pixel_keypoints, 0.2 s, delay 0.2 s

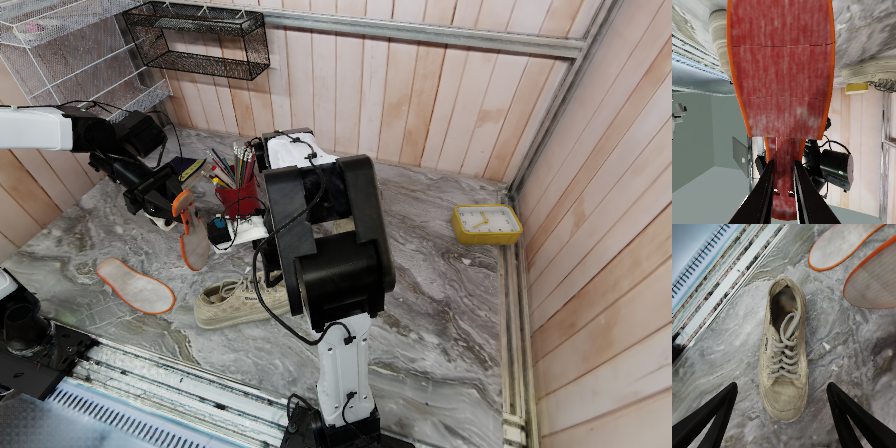R -134 72 638, -38 75 54, -38 -66 65, 93. L -276 -17 627, 80 60 -2, 49 -64 59, 21. Camera 636, 0 -68 -73

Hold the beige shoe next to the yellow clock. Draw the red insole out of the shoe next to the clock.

R448478489436589486420519492 L298427493353477476345487494
